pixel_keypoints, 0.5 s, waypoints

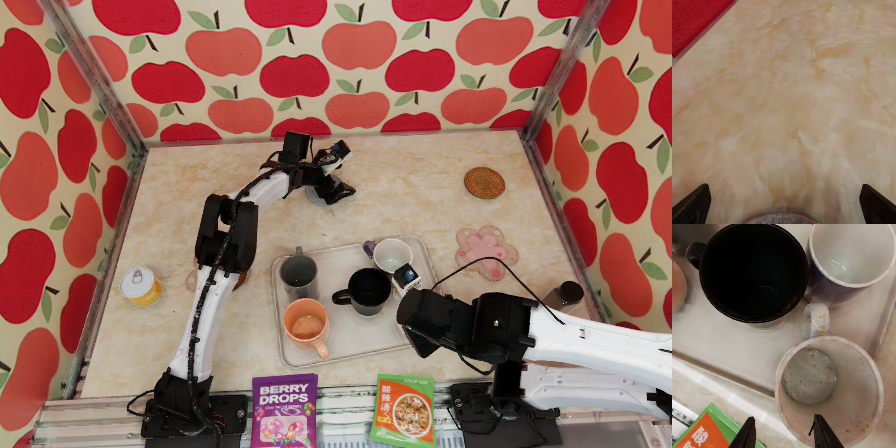R 150 180 774, -23 10 97, 83 -50 25, 36. L 23 -122 1107, 78 2 62, 38 78 -50, 92. Camera 890, -2 -54 -84

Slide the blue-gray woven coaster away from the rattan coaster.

R610655498565655497591628499 L472435515516465514499419519
